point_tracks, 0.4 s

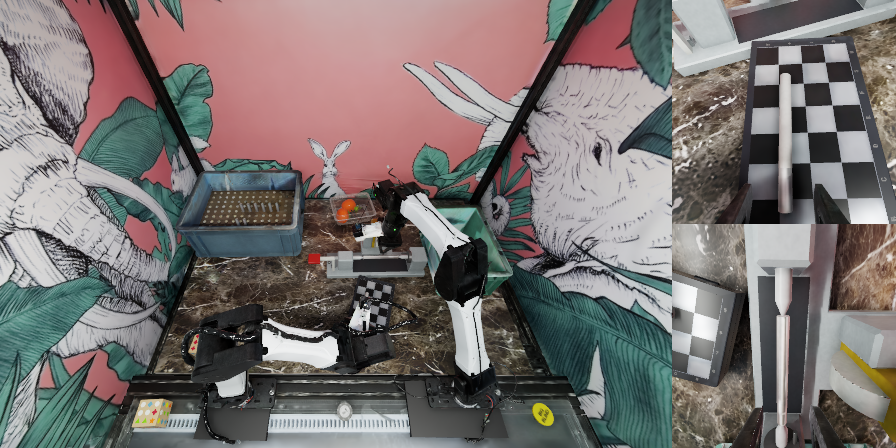R 155 75 906, -13 64 76, -2 -76 65, 32. L 68 294 805, 18 -11 98, 96 25 -15, 43. Camera 879, 0 -64 -77
0: (392.9, 223.3, 0.816)
1: (383.6, 253.1, 0.889)
2: (381.5, 240.3, 0.923)
10: (354.2, 345.6, 0.687)
11: (369.5, 326.8, 0.800)
12: (348.8, 320.2, 0.809)

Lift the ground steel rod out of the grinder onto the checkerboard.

0: (393.0, 223.8, 0.817)
1: (383.8, 253.6, 0.891)
2: (381.7, 240.5, 0.925)
10: (349.7, 310.6, 0.663)
11: (359.8, 300.7, 0.781)
12: (341.9, 296.3, 0.785)
